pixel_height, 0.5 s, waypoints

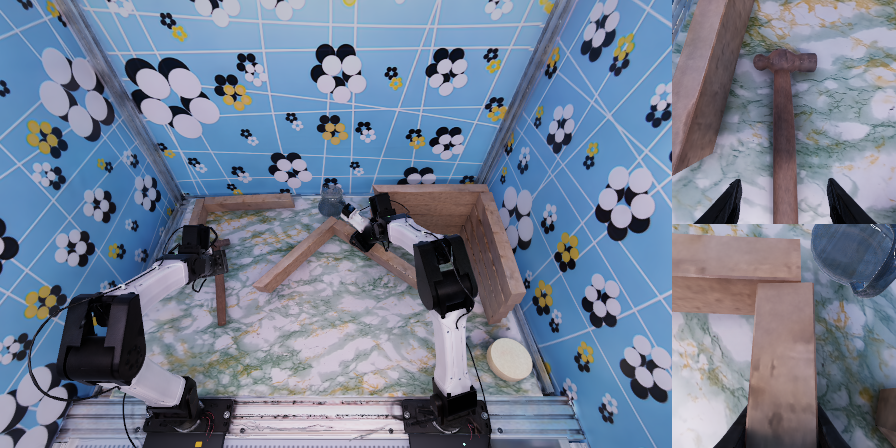R 56 823 616, -45 79 41, 64 -3 77, 35. L -385 797 502, -16 83 54, 96 1 28, 61. Camera 882, -1 77 64, 100 1 0

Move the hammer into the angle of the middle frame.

R353241056501494503465 L212265085500500500499
